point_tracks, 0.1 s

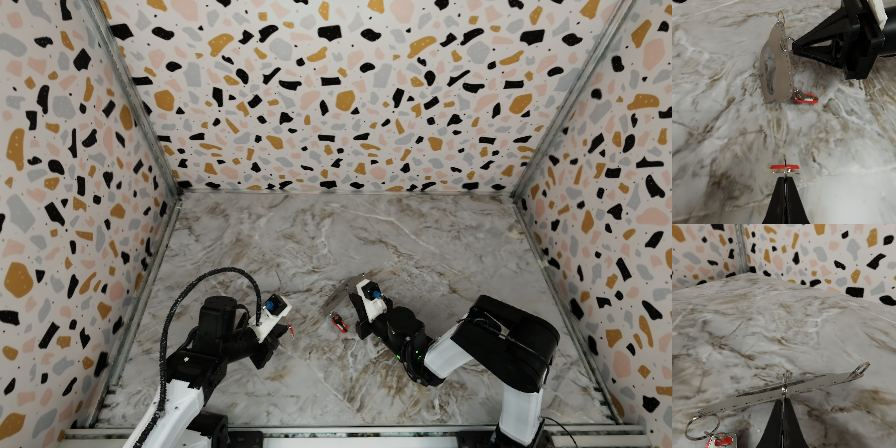R 44 185 893, -60 -46 65, 79 -46 41, 2. L -118 235 794, 62 -1 79, 64 59 -50, 2. Camera 875, 2 -64 -77
0: (387.2, 329.7, 0.815)
1: (350.3, 300.6, 0.889)
2: (357.0, 295.9, 0.898)
10: (237.3, 344.8, 0.700)
11: (285.4, 333.7, 0.789)
12: (279.8, 326.5, 0.800)

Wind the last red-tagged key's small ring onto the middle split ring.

0: (386.5, 328.9, 0.814)
1: (349.9, 299.4, 0.888)
2: (356.1, 295.1, 0.896)
10: (237.4, 344.9, 0.700)
11: (285.2, 333.6, 0.789)
12: (280.1, 326.9, 0.799)
